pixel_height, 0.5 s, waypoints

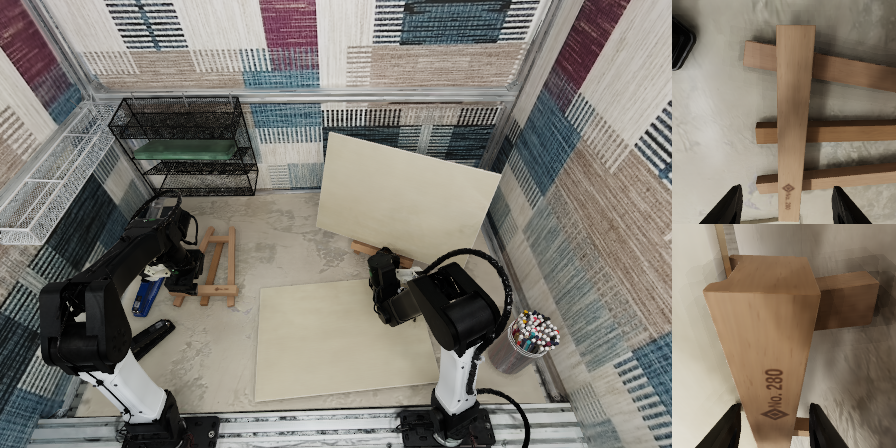R 134 827 545, 12 41 91, -16 91 -39, 45. L -381 789 443, 1 100 7, 0 -7 100, 55. Camera 879, -1 78 63, 100 1 0

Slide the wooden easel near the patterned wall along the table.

R383257052500500500455 L196283089499500500501
